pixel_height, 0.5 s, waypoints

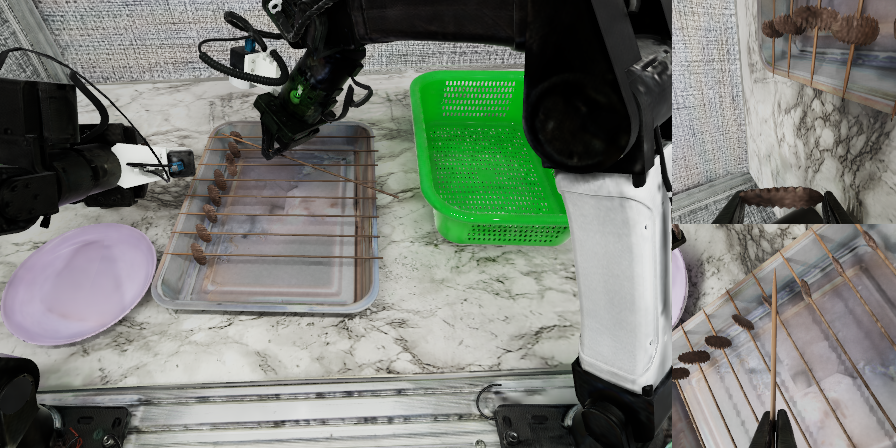R -101 372 471, -55 83 7, 53 28 80, 1. L -291 381 471, 9 53 85, 1 85 -53, 45. Camera 500, -2 75 66, 100 2 0

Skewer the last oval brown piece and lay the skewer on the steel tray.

R246155131496477506499 L154145131517520496499
